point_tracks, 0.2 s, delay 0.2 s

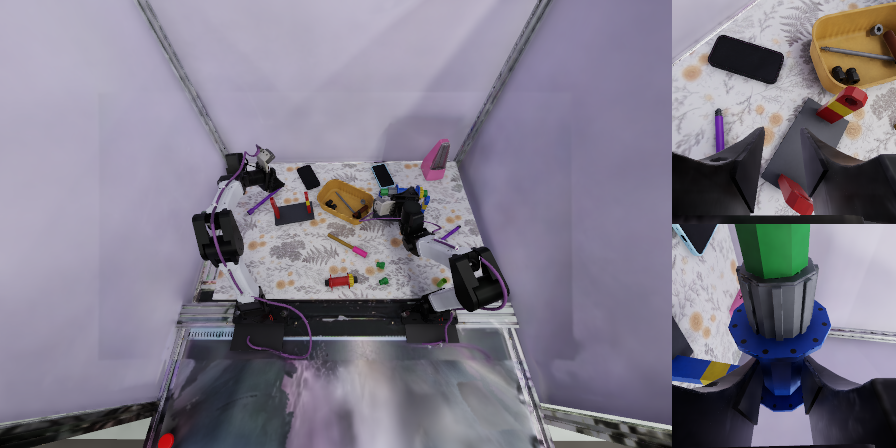R 281 -120 950, 1 -75 66, 1 -66 -75, 34. L -233 -176 1014, 70 -28 66, 67 59 -46, 37. Camera 958, -2 -51 -86
0: (415.5, 215.6, 0.872)
1: (407.5, 197.9, 0.970)
2: (410.7, 187.4, 0.930)
10: (252.3, 186.4, 0.934)
11: (283.2, 184.7, 1.000)
12: (275.3, 177.6, 1.027)

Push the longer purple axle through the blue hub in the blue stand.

0: (415.9, 212.8, 0.898)
1: (410.7, 194.7, 0.990)
2: (411.9, 190.7, 0.976)
10: (244.8, 186.9, 0.966)
11: (274.7, 182.9, 1.032)
12: (266.8, 176.2, 1.055)
